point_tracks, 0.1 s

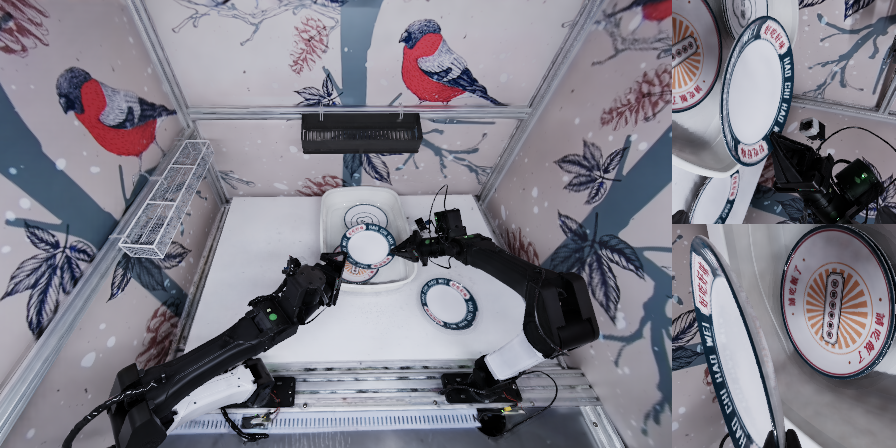R 184 85 852, -81 16 57, 52 65 56, 4. L 11 118 719, 51 -36 78, 15 -85 -50, 88. Camera 868, 0 -65 -76
0: (433.6, 247.0, 0.784)
1: (393.3, 248.9, 0.845)
2: (396.4, 253.5, 0.859)
10: (314.2, 294.3, 0.626)
11: (343.8, 252.3, 0.692)
12: (337.1, 283.9, 0.746)

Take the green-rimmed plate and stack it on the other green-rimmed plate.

0: (463.8, 255.4, 0.746)
1: (420.1, 258.3, 0.812)
2: (422.6, 262.2, 0.822)
10: (305.2, 308.3, 0.616)
11: (333.9, 266.1, 0.696)
12: (324.9, 299.1, 0.741)
